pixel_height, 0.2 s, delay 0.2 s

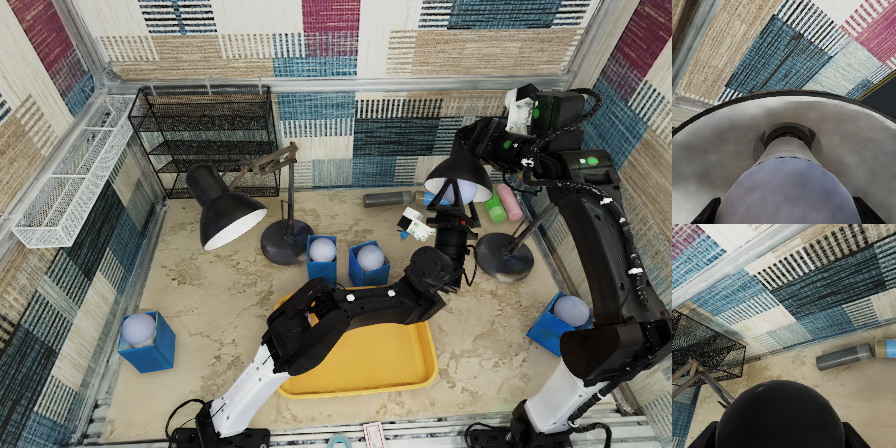R 269 466 618, -39 42 82, 81 58 9, 59. L 239 522 537, 21 -45 87, -61 -75 -25, 64. Camera 886, 0 76 65, 100 0 0

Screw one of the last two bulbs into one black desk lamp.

R472141420500500500481 L458188366512477542489
